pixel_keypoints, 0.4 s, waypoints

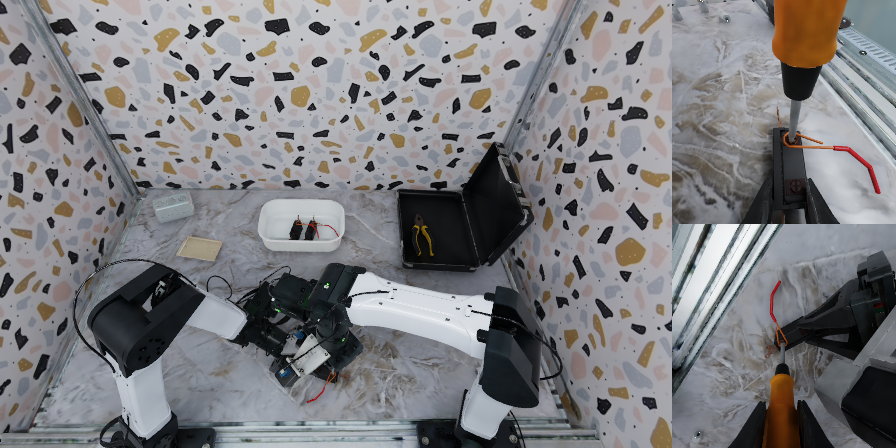R -8 259 719, -2 66 75, -64 -59 50, 20. L -43 320 816, 81 57 14, -37 68 -63, 24. Camera 855, 3 -66 -75

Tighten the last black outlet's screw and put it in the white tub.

R497654503496702507496687497 L436671500479719509483707491
